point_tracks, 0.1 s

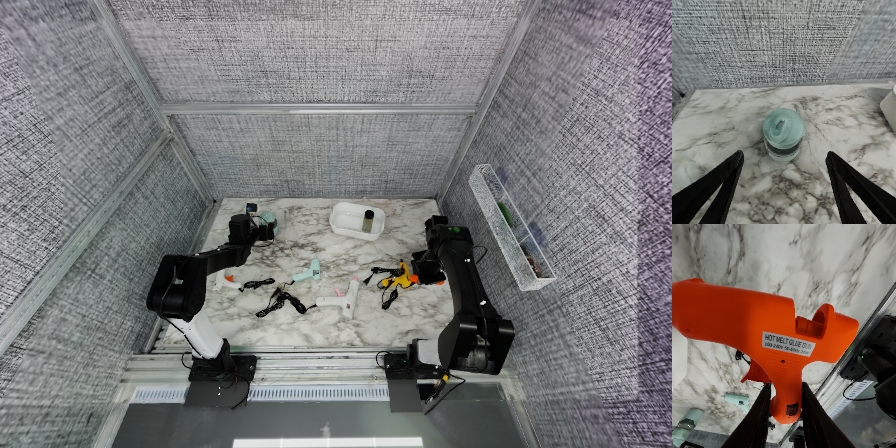R 270 175 780, -6 59 81, 24 79 -56, 27. L -305 -3 985, 9 -41 91, 99 8 -7, 88. Camera 887, 0 -63 -78
0: (433.1, 260.6, 0.683)
1: (415.9, 271.3, 0.793)
2: (422.1, 284.6, 0.766)
10: (249.5, 236.9, 0.877)
11: (274.6, 224.4, 0.982)
12: (249.0, 222.4, 0.989)

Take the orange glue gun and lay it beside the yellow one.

0: (441.2, 272.0, 0.727)
1: (427.8, 286.3, 0.826)
2: (430.3, 291.7, 0.814)
10: (249.6, 236.9, 0.877)
11: (274.7, 224.5, 0.982)
12: (249.0, 222.4, 0.989)
